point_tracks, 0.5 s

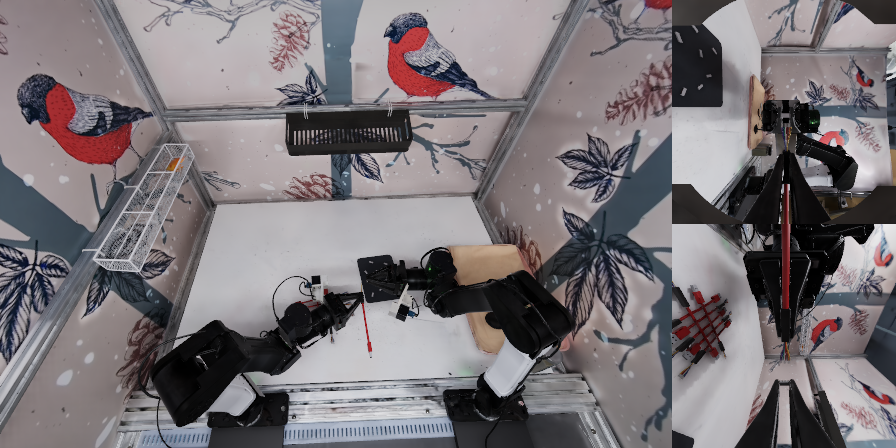R 98 153 794, -100 -1 3, -2 -65 -76, 12. L 59 196 757, 86 -39 33, 0 -64 -76, 7. Camera 891, -1 -64 -77
0: (414.7, 279.4, 0.790)
1: (370.8, 281.7, 0.806)
2: (371.7, 276.0, 0.782)
10: (318.6, 321.0, 0.717)
11: (358.6, 295.7, 0.747)
12: (358.0, 300.2, 0.767)

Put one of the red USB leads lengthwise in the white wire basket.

0: (411.6, 279.5, 0.791)
1: (368.0, 280.7, 0.802)
2: (368.5, 277.0, 0.787)
10: (318.6, 320.9, 0.716)
11: (358.5, 296.1, 0.748)
12: (358.1, 299.5, 0.764)
